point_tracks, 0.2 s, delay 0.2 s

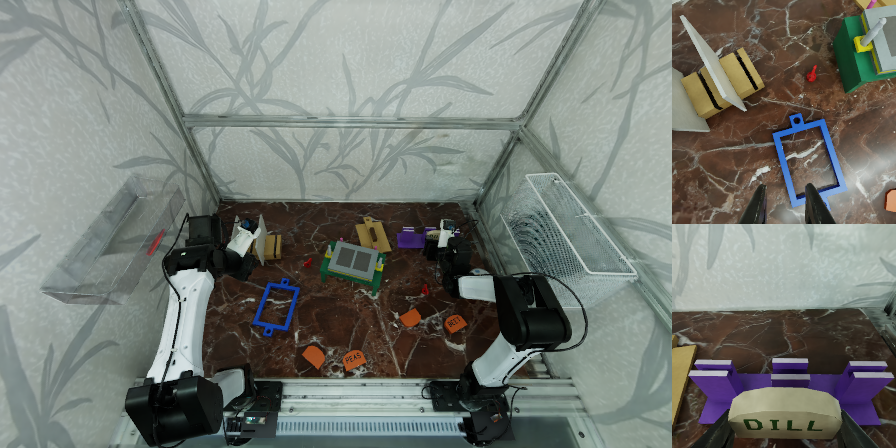R 353 51 961, 4 -50 86, 100 3 -3, 63. L -236 107 760, 25 13 96, 90 34 -28, 24. Camera 886, 1 -64 -77
0: (447.1, 259.4, 0.858)
1: (424.5, 238.0, 0.962)
2: (448.4, 238.8, 0.960)
10: (223.4, 262.4, 0.645)
11: (257.6, 265.4, 0.754)
12: (244.7, 259.3, 0.766)

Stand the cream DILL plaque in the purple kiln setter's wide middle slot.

0: (449.1, 256.7, 0.852)
1: (432.5, 233.5, 0.951)
2: (445.0, 233.9, 0.950)
10: (223.3, 262.4, 0.645)
11: (257.7, 265.5, 0.754)
12: (244.6, 259.3, 0.766)
